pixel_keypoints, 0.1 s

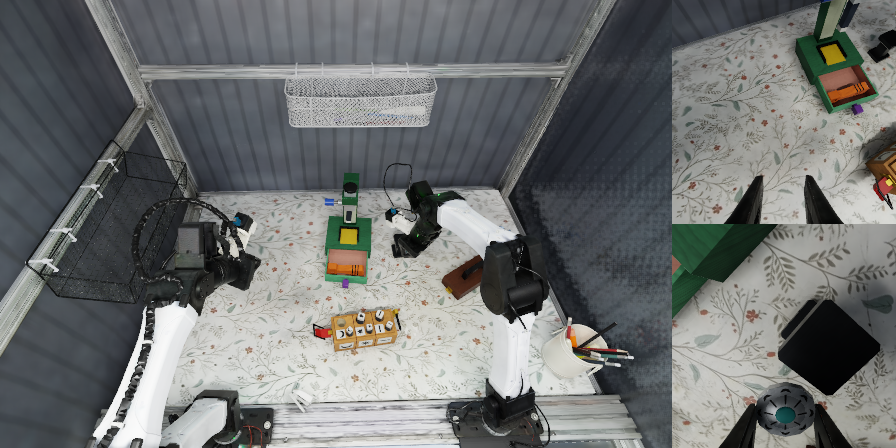R 218 78 969, -14 52 85, 73 -53 44, 41. L -198 86 755, 29 -6 96, 92 30 -26, 28. Camera 880, -1 -63 -77

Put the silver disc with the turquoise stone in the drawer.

R581516472559542491573530480 L383570500423559501408551499
